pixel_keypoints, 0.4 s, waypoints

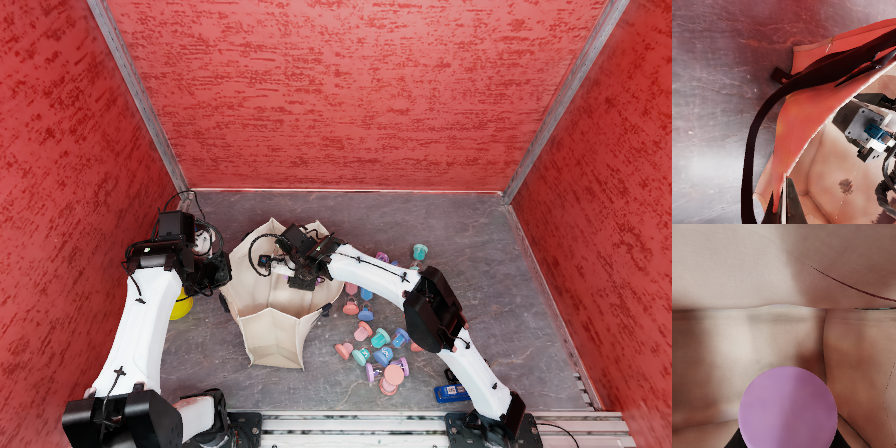R -106 138 929, -33 28 90, 13 -93 34, 35. L -250 121 776, 22 25 94, 93 -36 -13, 2. Camera 888, 2 -63 -77

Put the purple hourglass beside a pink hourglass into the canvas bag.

R473564524460586524462561520 L360570500395577501388580499
